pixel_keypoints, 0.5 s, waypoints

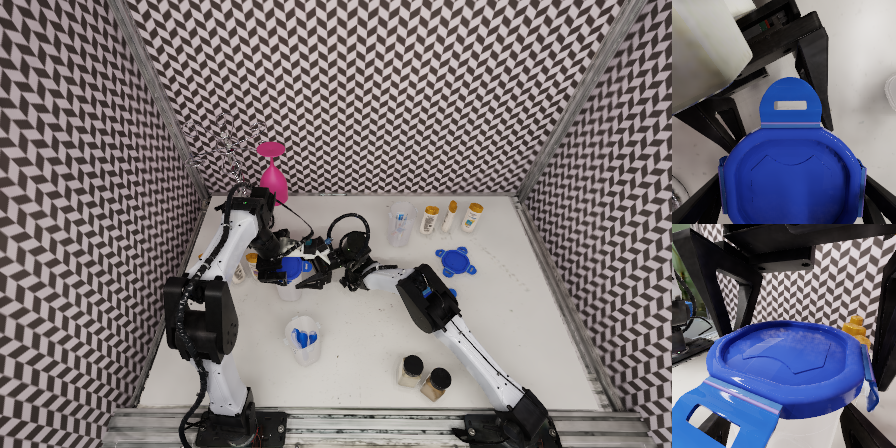R -113 136 912, -91 28 -31, -42 -72 55, 74. L -136 112 874, 28 57 77, 1 80 -60, 93. Camera 887, -2 -63 -78

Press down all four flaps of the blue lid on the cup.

R498552502465591505455554500 L430522514447588504452540505
